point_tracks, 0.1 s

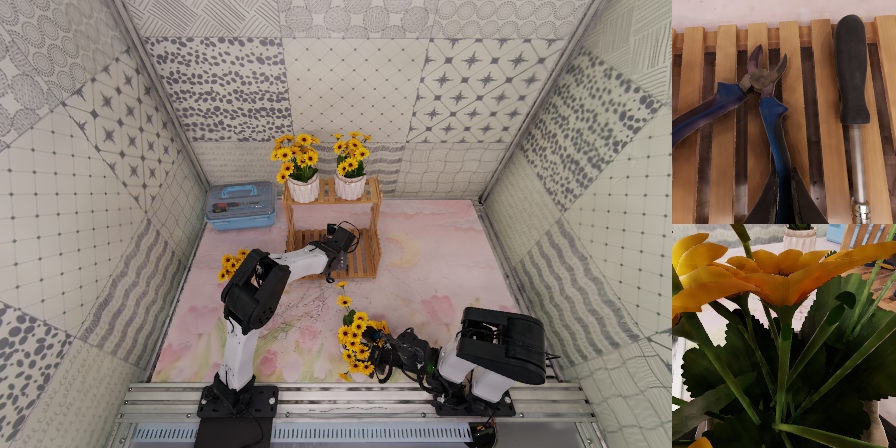R 62 343 805, -83 -3 55, 41 -71 57, 89. L -19 122 988, -3 9 100, 100 3 3, 11. Camera 884, 0 -63 -78
0: (397.7, 355.9, 0.739)
1: (350.6, 362.8, 0.774)
2: (364.4, 326.3, 0.837)
10: (331.0, 260.1, 0.869)
11: (334.9, 258.9, 0.988)
12: (326.1, 258.6, 0.988)

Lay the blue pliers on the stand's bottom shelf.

0: (397.7, 356.0, 0.739)
1: (351.9, 359.3, 0.780)
2: (363.3, 329.3, 0.831)
10: (331.7, 258.6, 0.871)
11: (335.0, 256.8, 0.991)
12: (329.3, 256.6, 0.991)
